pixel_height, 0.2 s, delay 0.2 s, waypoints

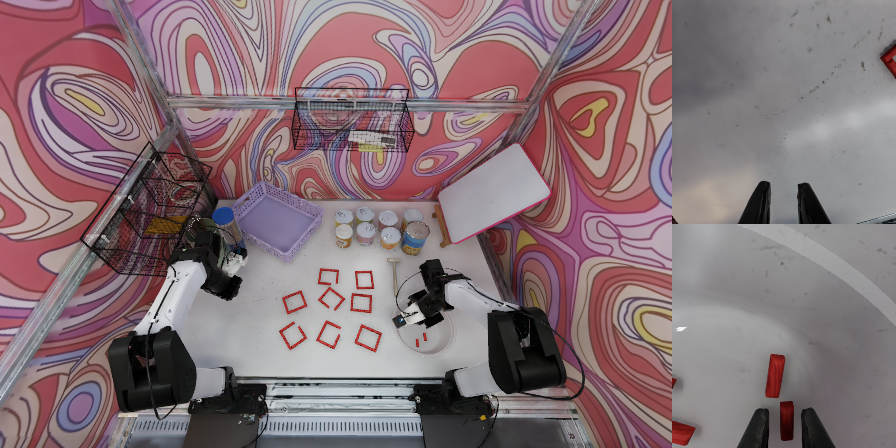R 255 878 324, -21 98 3, -43 -12 89, 18. L -308 774 362, 6 99 15, 93 0 -36, 18. Camera 896, 0 78 63, 100 -1 0

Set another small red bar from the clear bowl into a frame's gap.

R415315034500500500482 L232292123500501501501
